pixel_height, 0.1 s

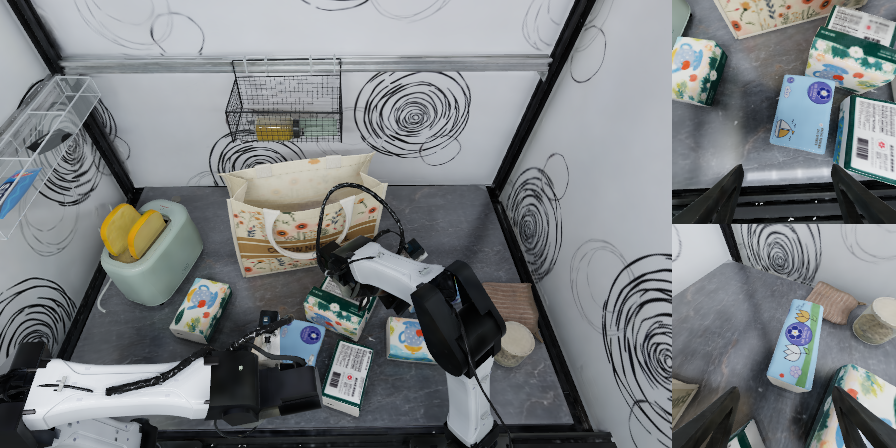R 167 753 463, 72 57 39, 48 0 -88, 84. L -115 727 257, 1 82 57, 100 2 -5, 84. Camera 879, 0 77 64, 100 -1 0

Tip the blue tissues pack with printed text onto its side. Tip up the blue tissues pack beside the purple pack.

R408281126500500500501 L273367150499501499497
